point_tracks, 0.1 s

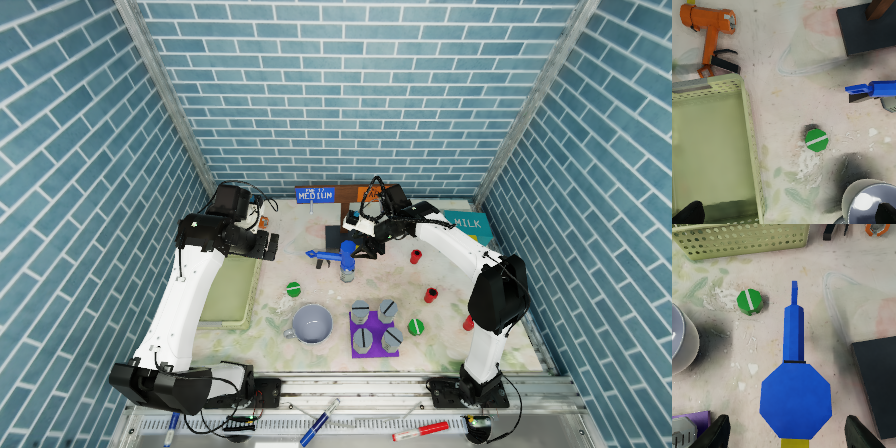R 59 65 838, -71 40 58, 12 -75 66, 68. L -205 56 720, 7 18 98, 99 14 -10, 95. Camera 883, 1 -64 -77
0: (387.6, 230.2, 0.769)
1: (354.2, 257.4, 0.810)
2: (356.3, 234.3, 0.867)
10: (238.1, 239.9, 0.602)
11: (278.7, 248.8, 0.714)
12: (236.4, 242.5, 0.726)

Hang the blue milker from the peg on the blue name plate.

0: (382.9, 231.1, 0.781)
1: (350.1, 257.0, 0.825)
2: (353.3, 234.1, 0.882)
10: (238.1, 239.9, 0.602)
11: (278.7, 248.9, 0.714)
12: (236.4, 242.6, 0.726)
